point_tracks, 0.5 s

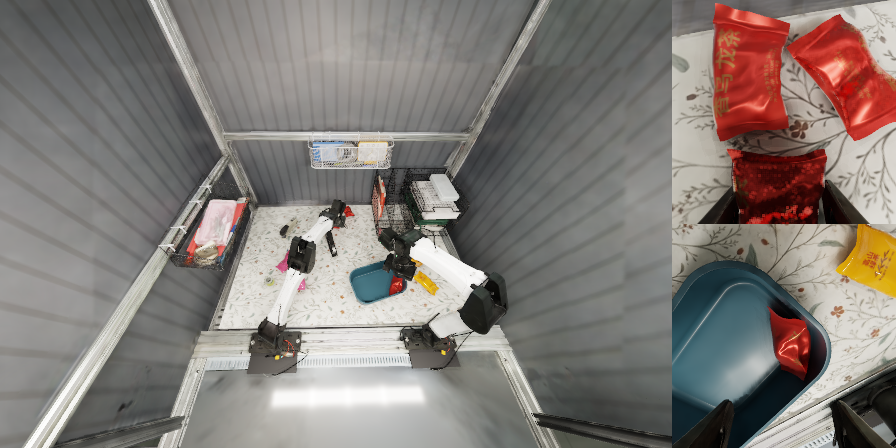R 257 209 785, 15 63 77, 86 31 -41, 66. L 8 -17 1124, 12 2 99, 98 14 -12, 51. Camera 882, 0 -63 -78
0: (400.9, 260.3, 0.693)
1: (387.5, 269.8, 0.803)
2: (408.0, 278.4, 0.767)
10: (334.9, 220.2, 1.005)
11: (343.3, 221.9, 1.120)
12: (331.6, 220.2, 1.128)

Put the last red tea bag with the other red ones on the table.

0: (396.4, 268.9, 0.753)
1: (384.1, 276.6, 0.864)
2: (403.9, 284.8, 0.828)
10: (334.6, 219.1, 0.986)
11: (344.5, 221.2, 1.100)
12: (329.9, 219.2, 1.111)
